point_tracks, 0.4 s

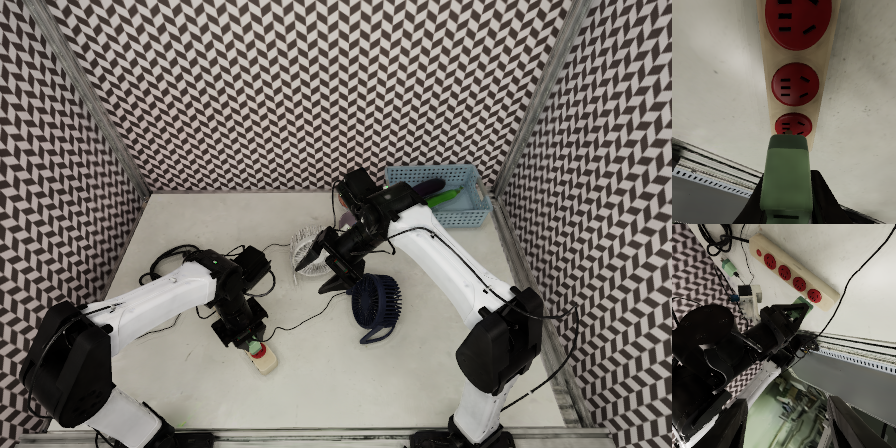R -45 101 704, -71 59 39, 69 70 19, 60. L -185 260 806, 14 75 64, 75 -51 43, 26. Camera 875, -1 -64 -77
0: (358.2, 241.3, 0.656)
1: (297.6, 262.8, 0.696)
2: (327.0, 290.8, 0.712)
10: (234.0, 309.7, 0.729)
11: (260.4, 336.1, 0.816)
12: (242.7, 349.5, 0.796)

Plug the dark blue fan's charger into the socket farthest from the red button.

10: (235.2, 313.7, 0.736)
11: (255.8, 343.2, 0.817)
12: (248.2, 349.0, 0.809)
